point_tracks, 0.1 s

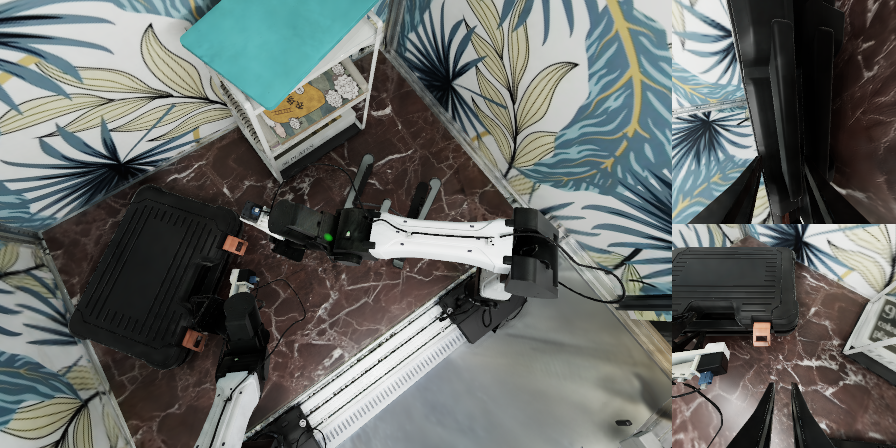R -135 15 665, -68 -3 73, 31 -92 25, 19. L -304 180 708, -80 -28 53, 38 44 81, 40. Camera 814, 2 -25 -97
0: (307.2, 233.9, 0.577)
1: (269.5, 239.4, 0.660)
2: (276.1, 222.5, 0.669)
10: (235.6, 327.1, 0.644)
11: (211.7, 306.0, 0.732)
12: (192.6, 299.7, 0.683)

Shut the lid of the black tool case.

0: (307.3, 233.9, 0.577)
1: (269.6, 239.3, 0.660)
2: (276.1, 222.6, 0.669)
10: (237.5, 326.7, 0.647)
11: (210.5, 303.7, 0.729)
12: (191.7, 299.5, 0.678)
